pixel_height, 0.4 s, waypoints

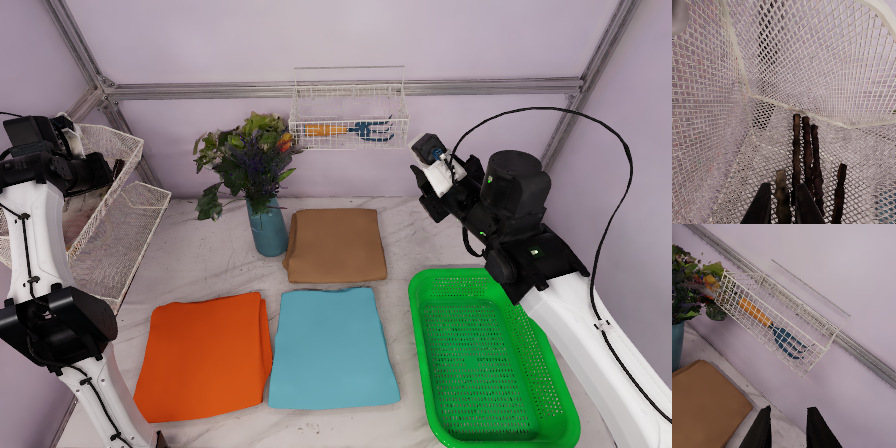R 135 385 465, -40 12 91, 77 -49 41, 21. L -528 494 595, -12 62 78, 95 -15 26, 16. Camera 807, -2 75 66, 100 3 0

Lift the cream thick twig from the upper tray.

R423166422501500500501 L104175309501500501499
